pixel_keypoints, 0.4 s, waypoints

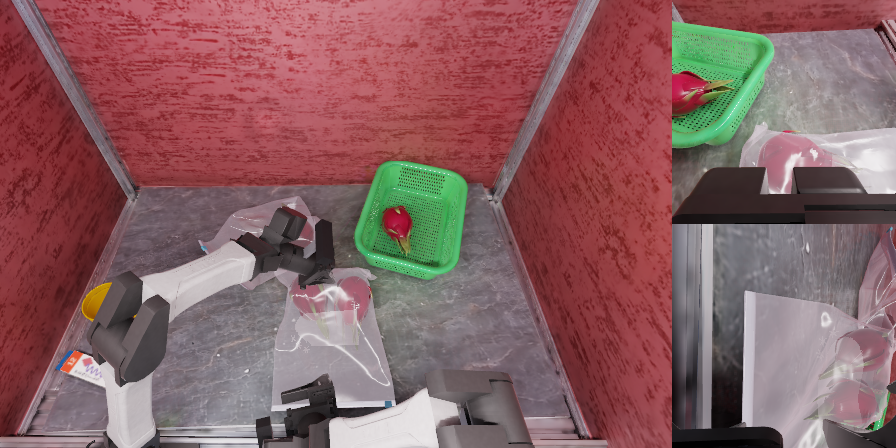R -16 355 800, -18 -13 97, -13 -98 -16, 73. L -13 134 899, 80 31 51, 5 81 -59, 0. Camera 886, 1 -64 -77

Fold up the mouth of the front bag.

R506807507498780505493723508 L446572515488599520487588521
